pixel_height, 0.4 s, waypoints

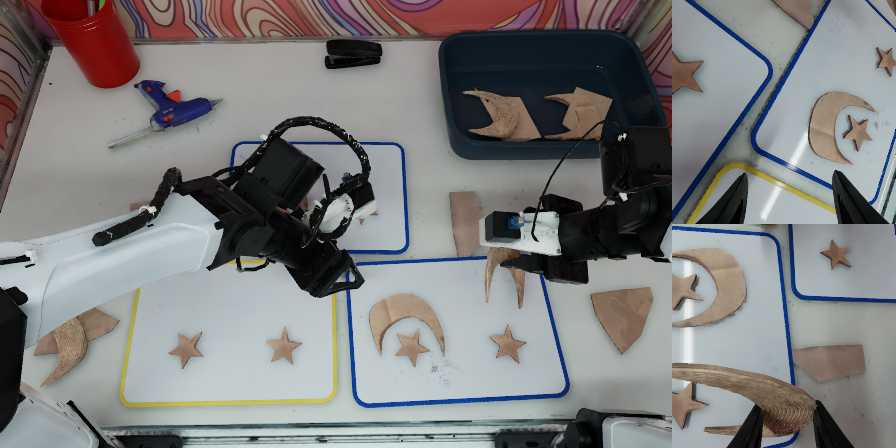R 228 615 268, -51 84 20, 5 -21 98, 36. L 2 641 254, 58 82 3, 50 -32 -80, 60. Camera 718, -1 89 45, 100 1 0

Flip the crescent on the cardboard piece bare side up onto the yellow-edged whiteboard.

R468230129505493532490 L334247103509506471507
